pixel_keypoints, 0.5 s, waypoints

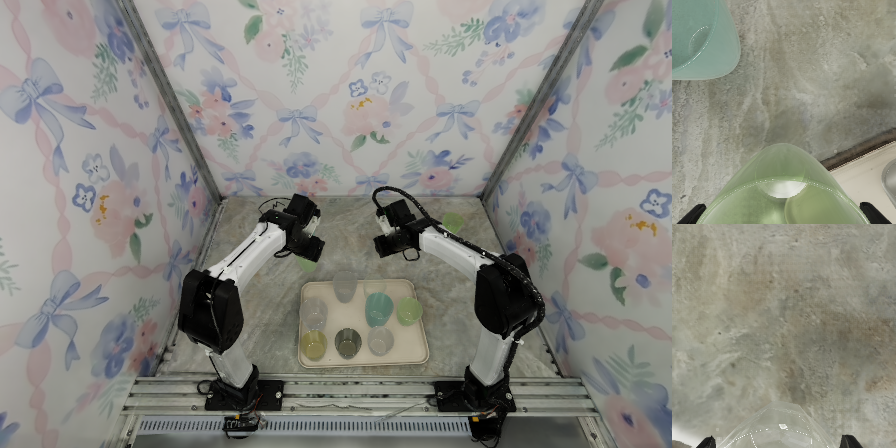R 167 74 935, -17 23 96, 92 -30 24, 62. L -90 83 877, 15 33 93, 92 30 -26, 76. Camera 873, 0 -64 -77

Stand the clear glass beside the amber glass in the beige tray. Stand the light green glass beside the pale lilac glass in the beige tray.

R579563419557566438569560426 L464558438484576448469564442
